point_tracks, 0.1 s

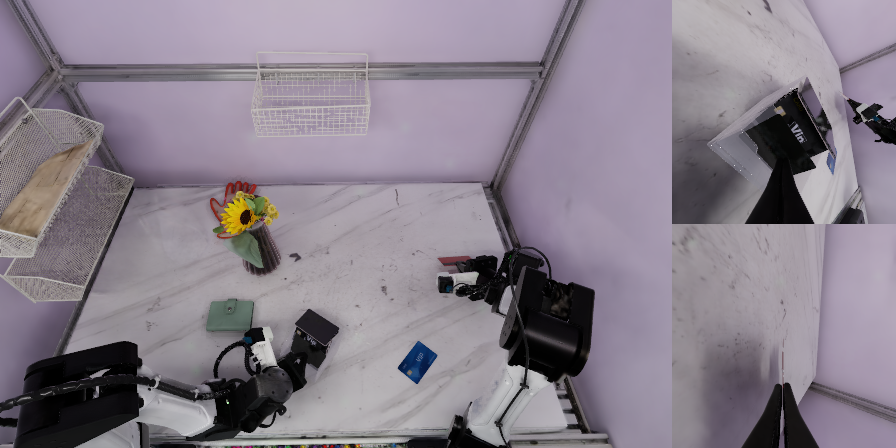R 316 104 984, -32 -28 90, -3 -95 -31, 0. L -73 289 841, 45 -24 86, 67 -54 -50, 0. Camera 882, 0 -63 -78
0: (494.2, 285.2, 0.876)
1: (461.1, 268.9, 0.987)
2: (461.6, 261.5, 0.981)
10: (268.7, 391.8, 0.738)
11: (304.9, 356.2, 0.836)
12: (299.0, 359.6, 0.846)

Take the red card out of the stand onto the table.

0: (492.6, 290.0, 0.887)
1: (460.4, 271.7, 0.998)
2: (460.8, 264.7, 0.991)
10: (267.4, 393.9, 0.738)
11: (303.7, 359.3, 0.838)
12: (297.6, 362.6, 0.848)
